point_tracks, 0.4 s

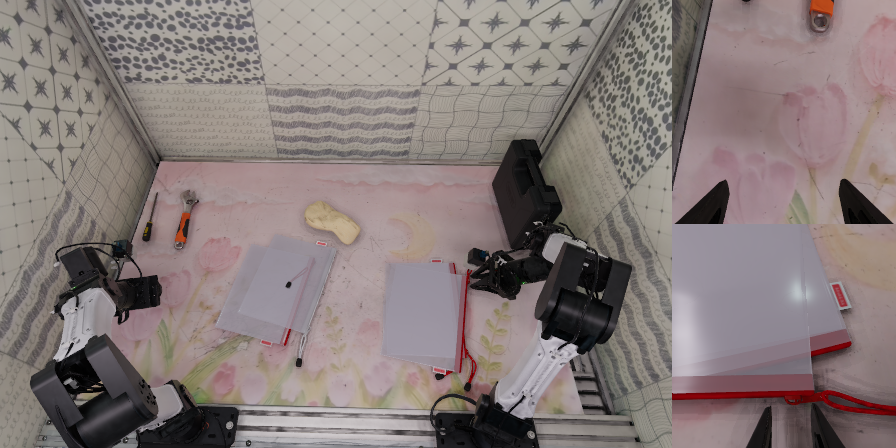R 346 141 1005, -59 29 75, 24 -83 51, 23. L -445 156 935, -5 9 99, 99 -13 6, 74. Camera 946, -1 -56 -83
0: (521.9, 271.6, 0.914)
1: (475.7, 289.3, 0.994)
2: (476.9, 273.4, 1.016)
10: (116.6, 296.6, 0.815)
11: (162.9, 289.1, 0.937)
12: (121.4, 294.9, 0.932)

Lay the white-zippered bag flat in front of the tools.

0: (531.5, 267.3, 0.882)
1: (482.6, 287.6, 0.957)
2: (483.4, 271.4, 0.981)
10: (116.8, 296.6, 0.815)
11: (163.0, 289.1, 0.938)
12: (121.5, 295.0, 0.932)
